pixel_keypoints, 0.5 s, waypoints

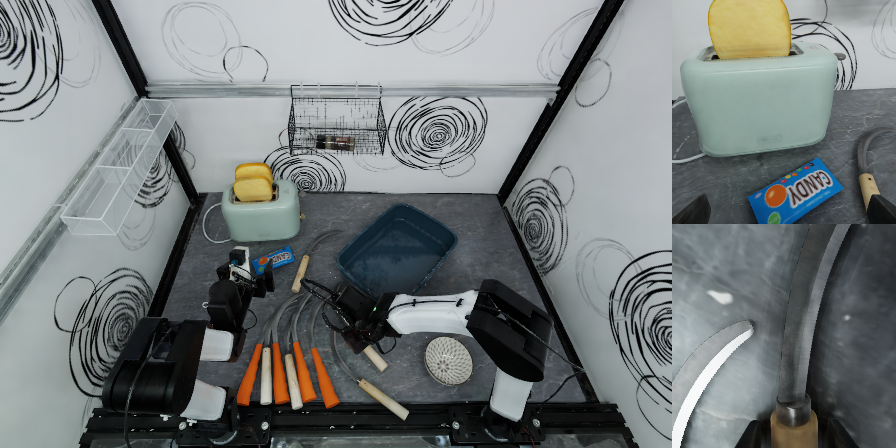R 54 300 873, -19 46 87, 77 -48 42, 38. L -222 102 870, 9 -65 75, 100 7 -6, 89. Camera 872, 1 -65 -76

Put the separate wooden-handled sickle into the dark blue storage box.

R533660509518681511528667501
